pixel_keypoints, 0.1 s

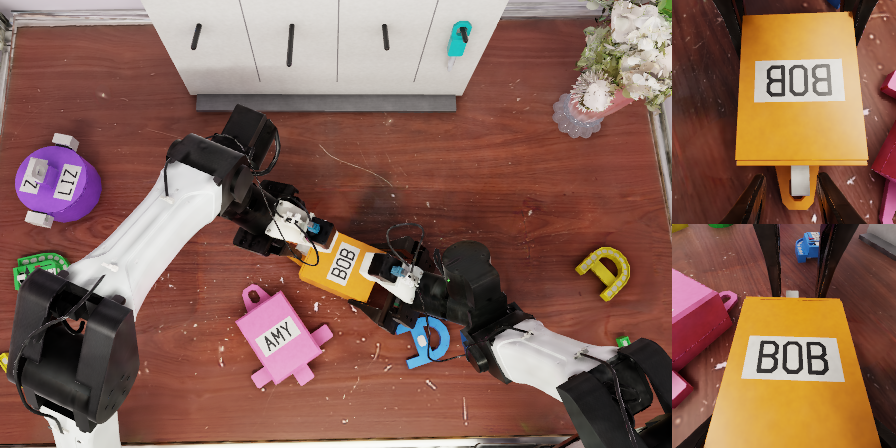R 46 79 832, -82 -20 53, 37 -90 24, 82. L -55 23 821, 52 40 75, -39 90 -21, 36. Camera 859, 1 -24 -97

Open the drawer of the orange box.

R602609500523605506537550494 L415479510457552510471507510
